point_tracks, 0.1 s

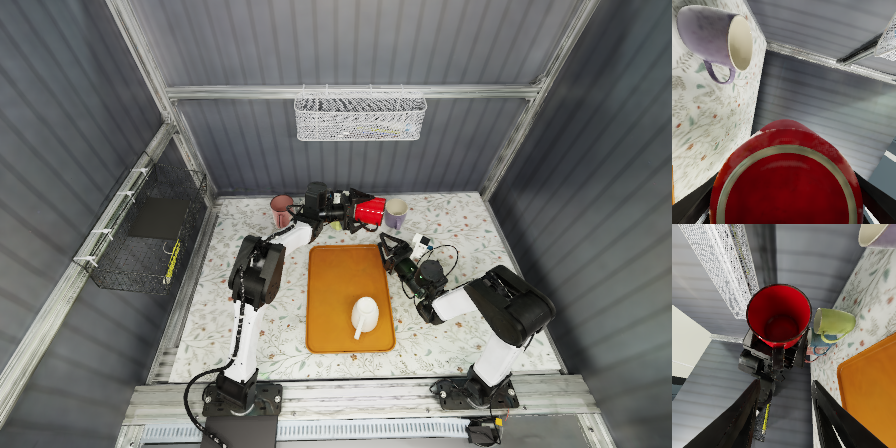R 141 53 871, -54 -70 47, 2 55 84, 50. L 104 -44 924, 97 -8 22, 6 -81 -59, 86. Camera 901, -1 -63 -78
0: (409.0, 272.3, 0.815)
1: (384.1, 235.4, 0.842)
2: (381.5, 247.1, 0.901)
10: (331.8, 212.9, 0.897)
11: (370.7, 195.7, 0.893)
12: (366.4, 223.6, 0.955)

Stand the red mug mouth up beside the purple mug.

0: (406.9, 268.4, 0.817)
1: (381.7, 233.1, 0.850)
2: (379.9, 242.5, 0.897)
10: (331.9, 213.4, 0.899)
11: (369.8, 201.9, 0.907)
12: (367.1, 219.0, 0.945)
